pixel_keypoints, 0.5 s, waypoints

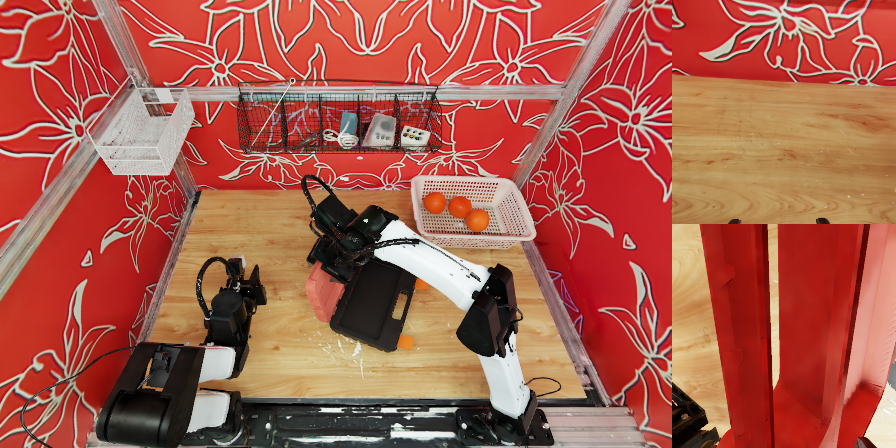R -33 111 807, -41 46 79, 83 54 12, 61. L -223 120 865, -2 -65 76, 100 -6 -2, 29. Camera 876, 0 -64 -77

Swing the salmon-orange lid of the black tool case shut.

R534555484493566480517591487 L409623501427567505411568505
